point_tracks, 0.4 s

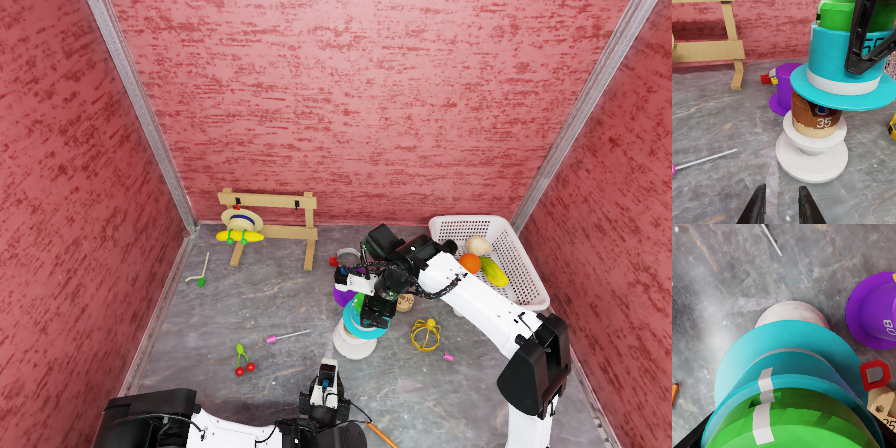R 78 199 795, -32 60 73, 27 -68 68, 77. L -12 322 742, 14 -55 83, 99 13 -8, 17. Camera 888, 2 -69 -72
0: (391.5, 284.5, 0.707)
1: (364.6, 326.5, 0.762)
2: (372.9, 291.6, 0.828)
10: (321.1, 426.9, 0.643)
11: (338.9, 371.5, 0.740)
12: (322.3, 368.7, 0.743)

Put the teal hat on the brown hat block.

0: (384.3, 281.7, 0.714)
1: (358.2, 320.9, 0.773)
2: (366.4, 291.3, 0.830)
10: (321.1, 426.9, 0.643)
11: (338.7, 371.4, 0.740)
12: (322.4, 368.7, 0.743)
